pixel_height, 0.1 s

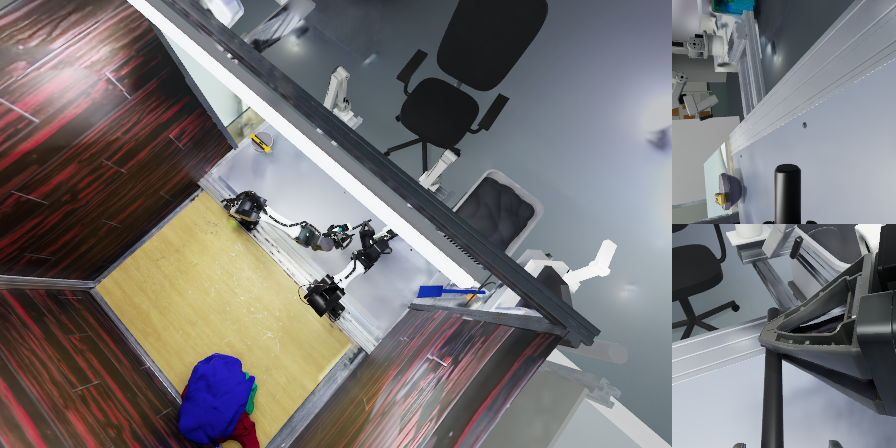R 55 1222 282, 84 36 40, 42 2 -91, 37. L 128 1227 316, -6 40 91, 17 91 -39, 10. Camera 1369, -1 97 25, 100 1 0

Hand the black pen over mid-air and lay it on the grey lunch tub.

R351230149500500499463 L366224142500500500490
